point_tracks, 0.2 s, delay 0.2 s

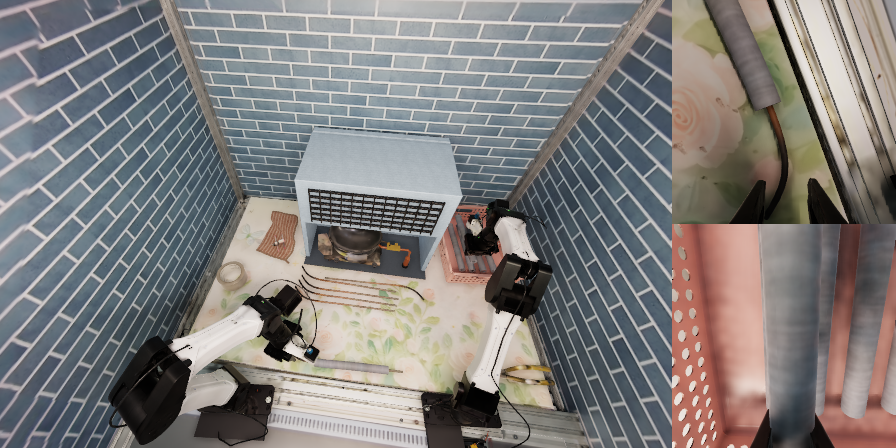R 494 107 989, -3 50 87, 100 6 0, 20. L -120 379 789, 30 74 60, -47 66 -58, 28. Camera 906, 0 -64 -77
0: (487.2, 238.3, 0.885)
1: (465.0, 252.7, 0.990)
2: (475.8, 253.3, 0.989)
10: (277.2, 332.6, 0.718)
11: (290.2, 361.0, 0.775)
12: (299.5, 345.5, 0.804)

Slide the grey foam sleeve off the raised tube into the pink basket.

0: (484.5, 241.2, 0.908)
1: (464.7, 255.3, 1.013)
2: (473.8, 255.7, 1.012)
10: (279.7, 334.7, 0.729)
11: (292.3, 361.5, 0.790)
12: (300.9, 346.2, 0.818)
